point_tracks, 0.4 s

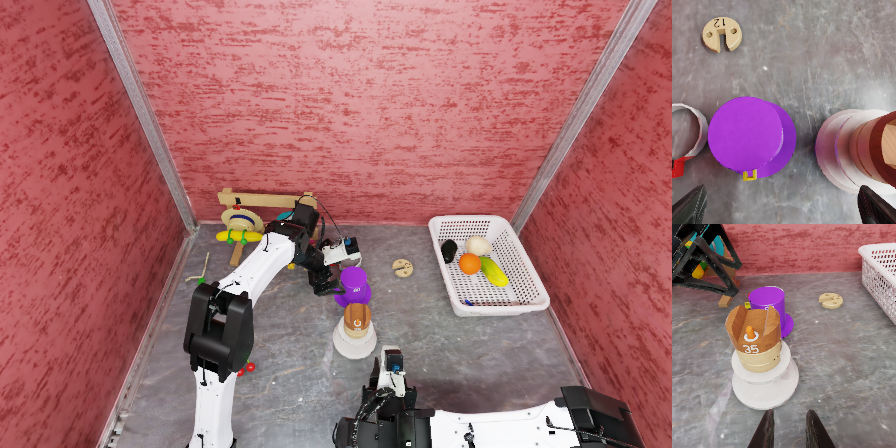R 98 299 716, -1 -45 89, 100 2 2, 16. L 7 137 888, 61 48 63, 14 72 -68, 88. Camera 888, 2 -69 -72
0: (390.8, 419.2, 0.609)
1: (373.6, 364.4, 0.715)
2: (390.6, 364.6, 0.716)
10: (308.5, 257.0, 0.812)
11: (341.7, 293.5, 0.851)
12: (335.9, 259.7, 0.924)

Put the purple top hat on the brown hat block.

0: (398.3, 421.6, 0.605)
1: (382.0, 365.5, 0.712)
2: (398.9, 366.0, 0.711)
10: (324.3, 250.8, 0.832)
11: (349.1, 287.8, 0.886)
12: (339.4, 255.6, 0.956)
